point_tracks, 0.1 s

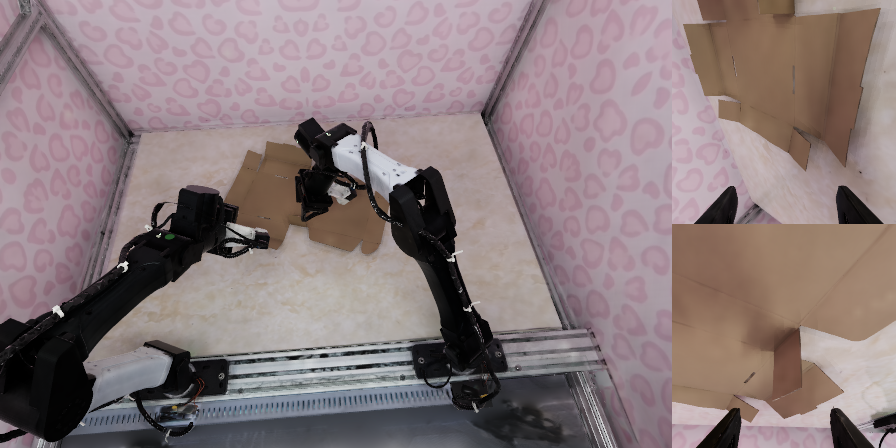R -83 -41 920, -42 56 72, 26 83 -49, 57. L -245 -3 844, 11 -20 97, -21 95 22, 62. Camera 857, 0 -50 -86
0: (321.5, 177.1, 0.833)
1: (300.0, 196.0, 0.939)
2: (306.5, 220.5, 0.901)
10: (207.1, 234.2, 0.727)
11: (228.0, 239.3, 0.852)
12: (233.2, 205.4, 0.835)

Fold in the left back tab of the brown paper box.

0: (320.2, 179.3, 0.837)
1: (299.7, 197.9, 0.943)
2: (306.3, 222.0, 0.906)
10: (205.1, 237.8, 0.728)
11: (227.3, 243.0, 0.853)
12: (232.4, 209.3, 0.836)
